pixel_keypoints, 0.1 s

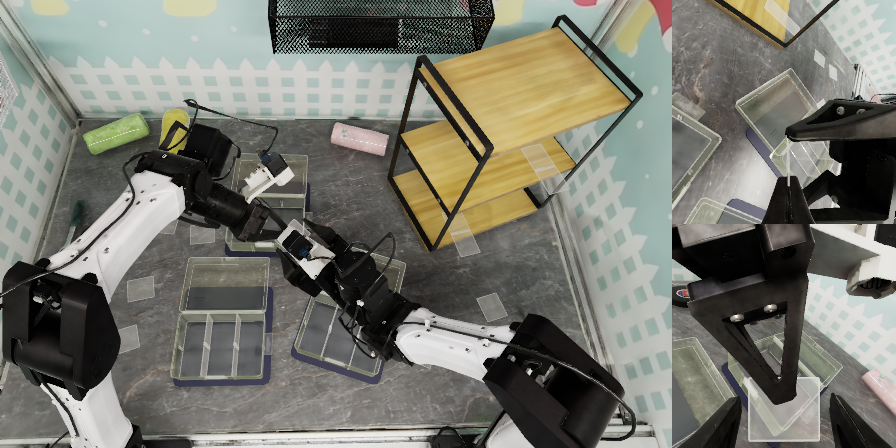R -70 28 777, -65 -55 52, 67 -74 5, 64. L -92 14 776, 76 37 53, 43 32 -84, 1. Camera 863, 4 -47 -88

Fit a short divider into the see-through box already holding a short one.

R508590493445554492479498493 L386471500450514503446510497
